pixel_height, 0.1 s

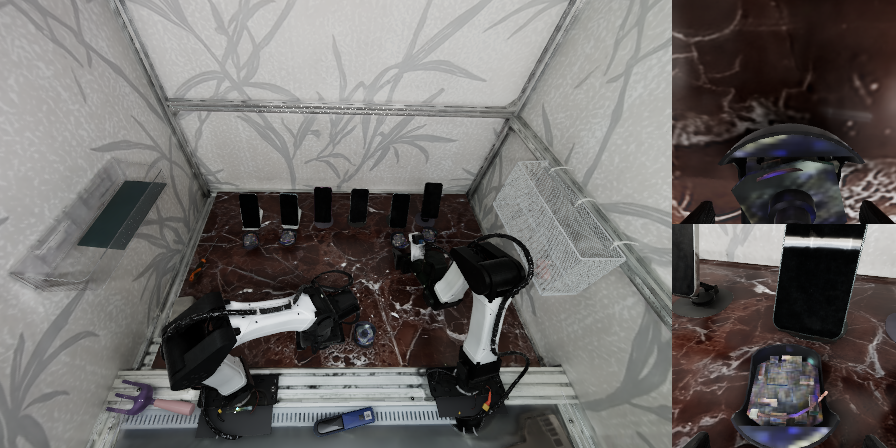R 273 822 555, -24 31 92, 97 0 26, 81. L -23 817 235, 1 100 1, 99 -1 15, 81. Camera 854, 2 78 63, 100 -3 0

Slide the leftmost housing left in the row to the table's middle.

R407250040499500500501 L321342026499499501499
